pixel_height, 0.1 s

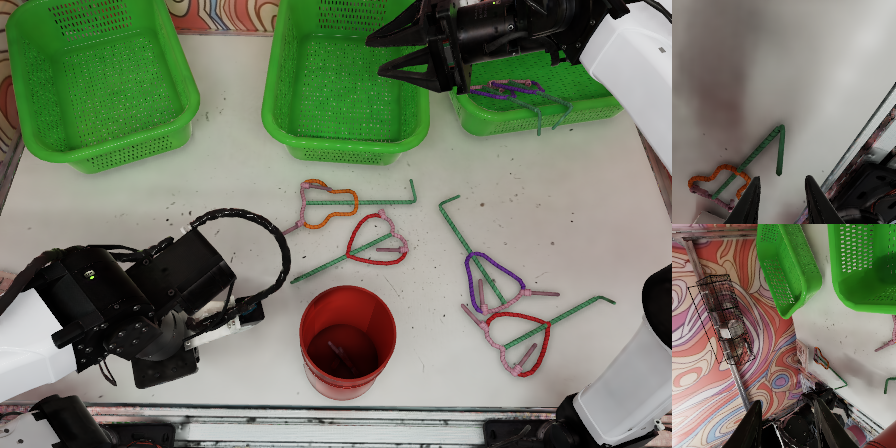R 67 390 415, -88 44 15, 41 89 -20, 38. L -185 616 140, -6 99 12, 30 14 -95, 30. Camera 690, 3 89 45, 100 -3 0

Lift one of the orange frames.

R384055299500500500501 L179345058500500500499
